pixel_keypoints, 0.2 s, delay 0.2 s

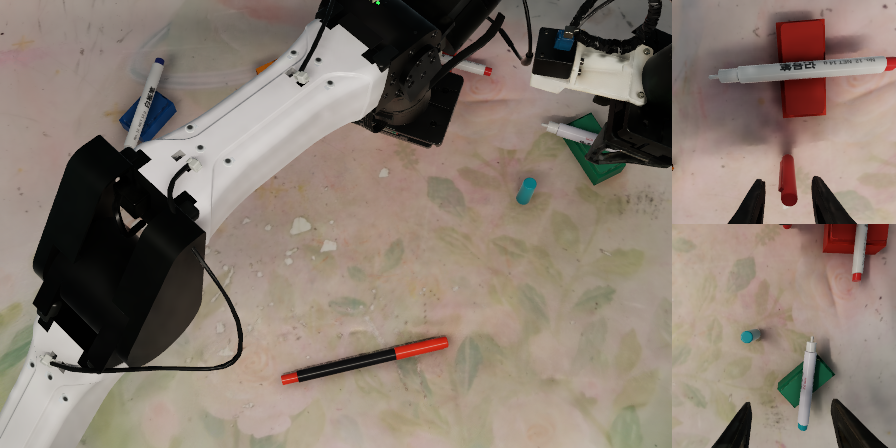R 239 -87 822, -32 25 91, 22 -92 33, 55. L 65 -106 893, 11 10 99, 93 33 -14, 33. Camera 855, -3 -33 -94

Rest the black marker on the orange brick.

R802291513671386489670251463 L495367399541442408492388415
